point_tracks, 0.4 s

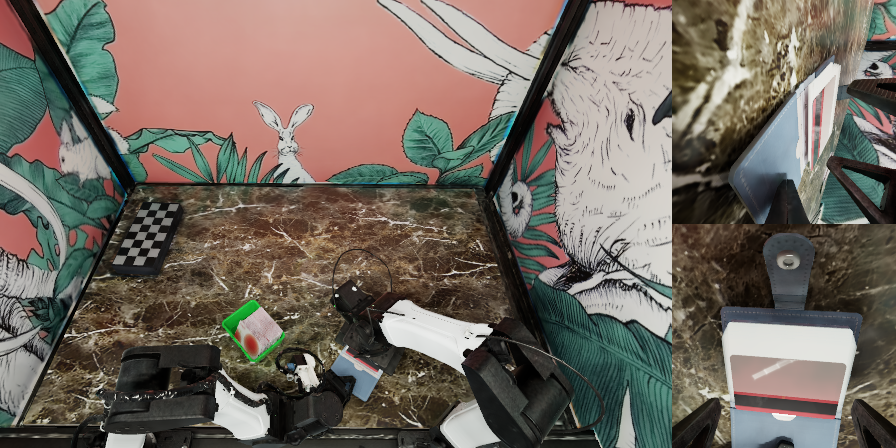R 71 285 855, -1 51 86, 85 46 -26, 93. L 31 347 834, 60 -13 79, 37 -83 -42, 0. Camera 881, 1 -63 -77
0: (372.5, 336.9, 0.751)
1: (346.3, 336.9, 0.869)
2: (389.8, 364.1, 0.840)
10: (315.0, 410.0, 0.740)
11: (352.0, 378.8, 0.830)
12: (348.5, 384.8, 0.838)

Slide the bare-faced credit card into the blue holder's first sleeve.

0: (372.0, 338.1, 0.749)
1: (351.5, 353.2, 0.852)
2: (385.3, 343.6, 0.860)
10: (314.0, 410.1, 0.741)
11: (350.7, 379.7, 0.832)
12: (347.1, 385.6, 0.841)
